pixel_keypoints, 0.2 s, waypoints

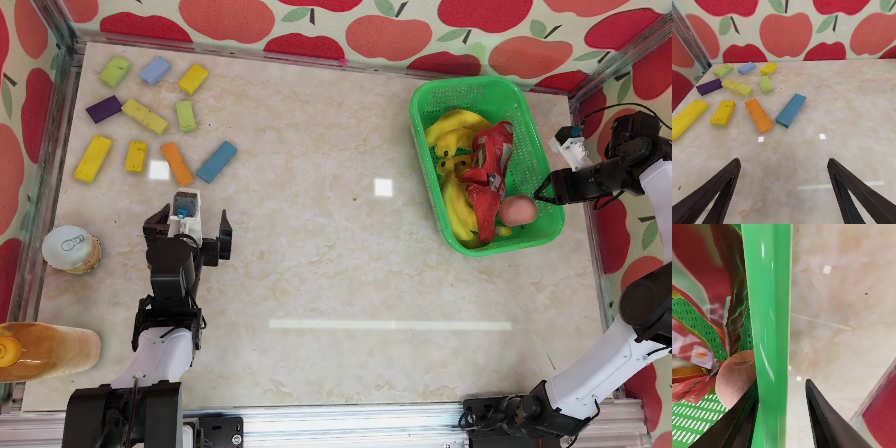R 439 -64 921, -34 15 93, 92 -12 36, 44. L -247 -19 781, -4 -73 68, 98 10 17, 89. Camera 849, 19 -26 -95

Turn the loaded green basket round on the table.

R764433491699456492725450494
